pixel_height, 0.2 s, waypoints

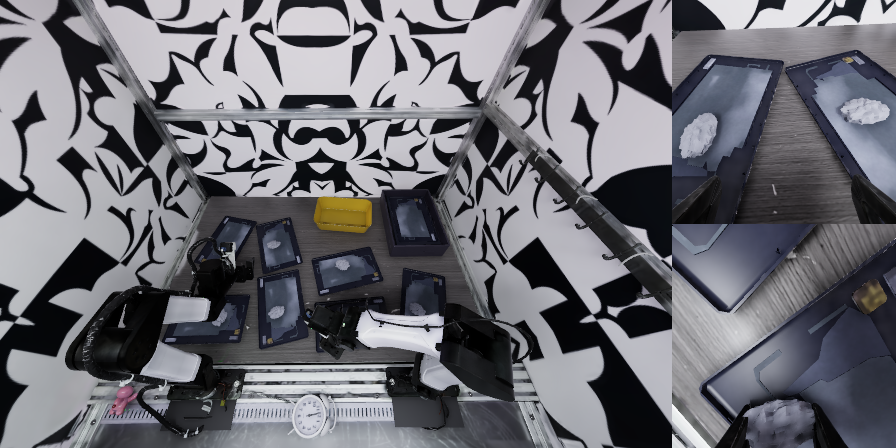R -8 784 159, -21 97 10, 51 2 86, 43. L -354 749 419, 2 47 88, 100 2 -3, 94. Camera 801, 0 78 62, 100 -1 0

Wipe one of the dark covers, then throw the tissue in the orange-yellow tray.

R340334012503501501457 L240260052
